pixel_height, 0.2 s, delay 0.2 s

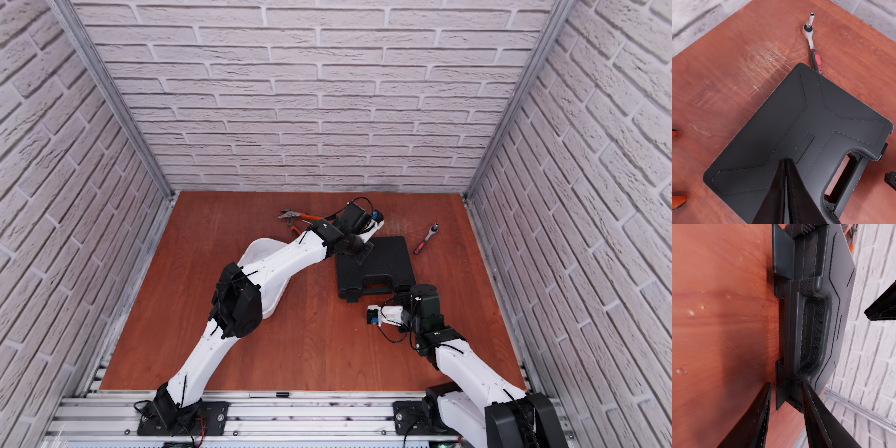R 186 842 387, -22 66 72, -6 -74 67, 30. L 99 793 528, 45 80 39, 67 -1 -74, 0. Camera 901, 1 79 62, 100 -2 0

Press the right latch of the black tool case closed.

R406307026480514485489 L365254071501497500500
